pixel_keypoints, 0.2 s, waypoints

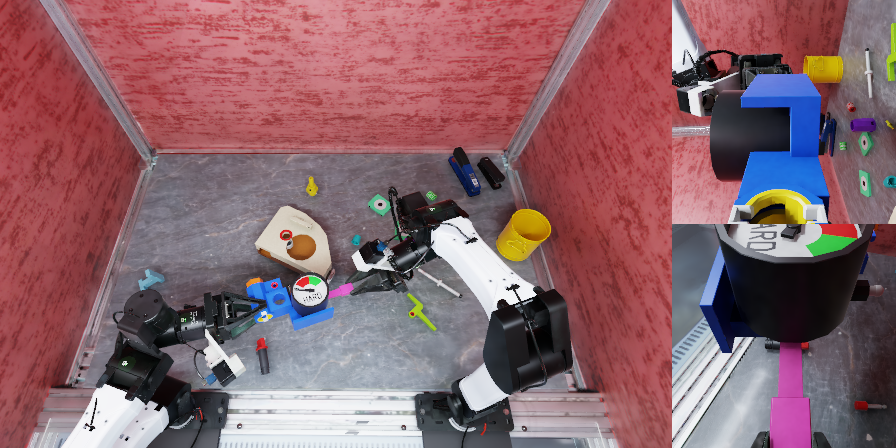R 36 121 745, -85 50 17, -37 -79 49, 17. L -139 157 698, 97 -18 19, -7 54 84, 36. Camera 924, -1 -52 -85

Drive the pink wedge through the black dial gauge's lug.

R571548502520598507516585496 L357649500425630479424625522
